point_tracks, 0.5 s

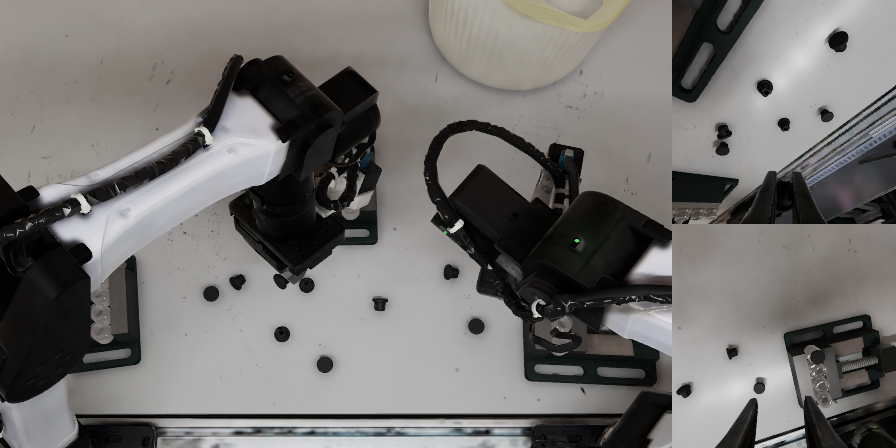R 196 44 767, 16 2 99, 96 22 -16, 32. L -47 46 795, 1 60 80, 68 59 -44, 10. Camera 878, -1 -33 -94
0: (543.4, 273.2, 0.649)
1: (505.2, 261.5, 0.771)
2: (557.2, 273.6, 0.763)
10: (283.8, 196.0, 0.699)
11: (300.3, 277.4, 0.789)
12: (281.3, 259.6, 0.802)

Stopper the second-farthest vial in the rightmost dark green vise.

0: (501.7, 293.8, 0.637)
1: (470.0, 243.3, 0.753)
2: (525.6, 241.7, 0.743)
10: (324.7, 146.0, 0.686)
11: (364.4, 235.8, 0.766)
12: (346.6, 233.0, 0.775)
